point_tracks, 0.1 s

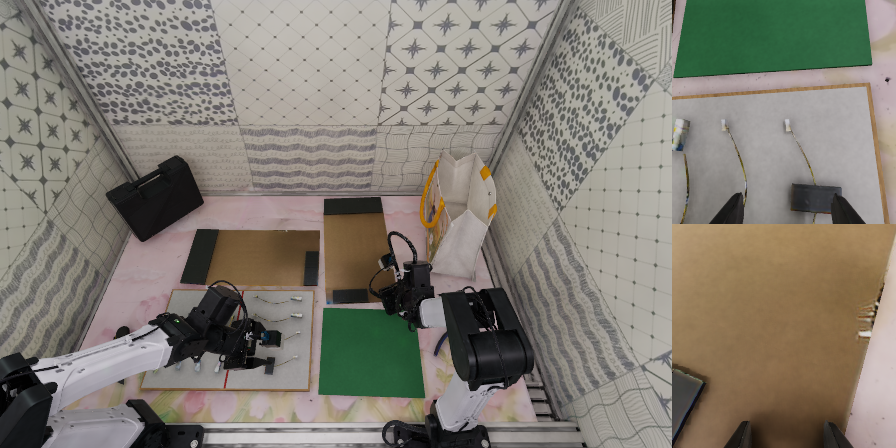R 146 185 987, -28 -1 96, 91 -33 26, 41. L -159 294 819, 63 42 65, -4 86 -51, 50. Camera 896, 0 -63 -77
0: (408.9, 299.7, 0.872)
1: (378.8, 294.6, 0.979)
2: (397.9, 286.2, 0.995)
10: (223.8, 340.4, 0.741)
11: (265.2, 366.9, 0.802)
12: (269.2, 335.5, 0.837)

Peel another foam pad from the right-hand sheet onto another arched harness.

0: (408.5, 302.4, 0.875)
1: (379.0, 299.0, 0.982)
2: (398.1, 290.7, 0.998)
10: (242.0, 323.6, 0.763)
11: (281.2, 350.1, 0.825)
12: (284.2, 320.0, 0.860)
